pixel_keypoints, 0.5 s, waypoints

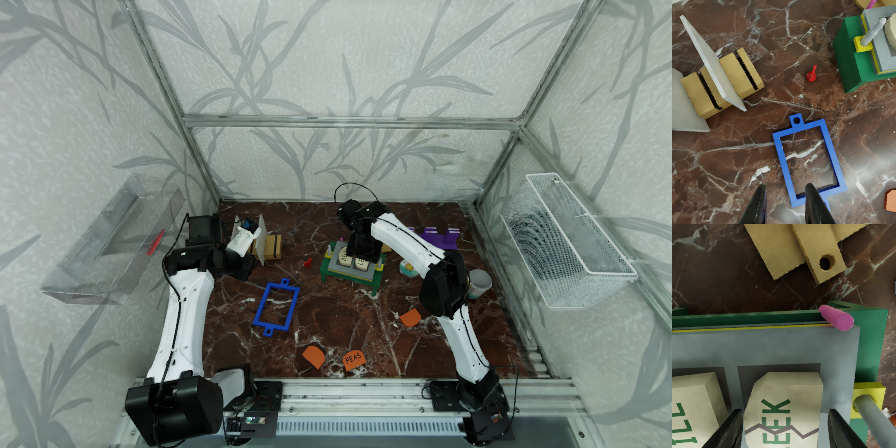R 91 114 906, 4 54 84, 95 25 -21, 54. L -236 107 760, 25 13 96, 90 34 -28, 25. Camera 886, 1 -64 -77

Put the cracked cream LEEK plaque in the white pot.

R529525499523549495532553505 L388557500423563498408551502
